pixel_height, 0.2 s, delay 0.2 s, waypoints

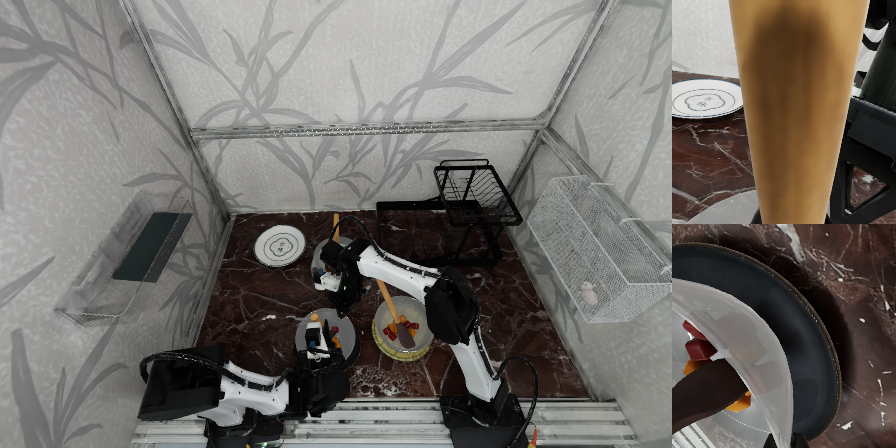R -16 813 373, -23 94 -26, 58 35 74, 6. L -68 755 315, -1 5 100, 99 -13 2, 17. Camera 904, -3 75 66, 100 4 0

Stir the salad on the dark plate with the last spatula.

R342314091499501500495 L324324150499501499483
